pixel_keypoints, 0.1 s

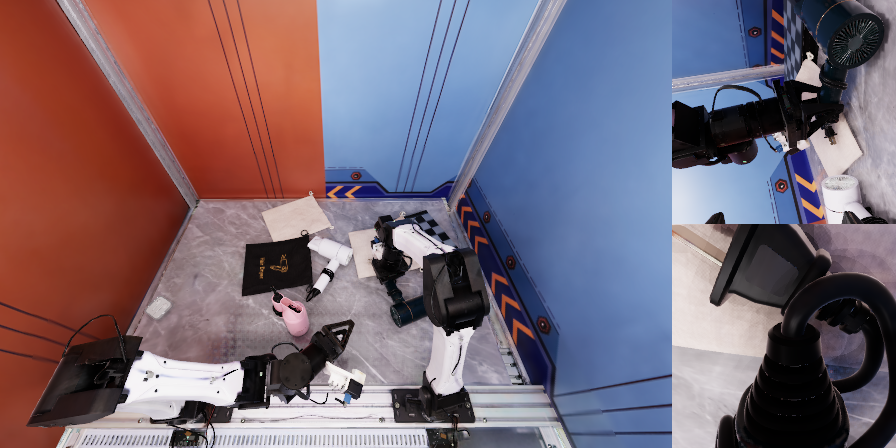R 171 187 834, 2 70 71, 94 -25 22, 33. L 24 257 600, 71 -37 60, -23 68 70, 52. Camera 793, -1 -65 -76

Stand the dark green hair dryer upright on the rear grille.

R561533422551570434557568425 L472709500506666504514648495
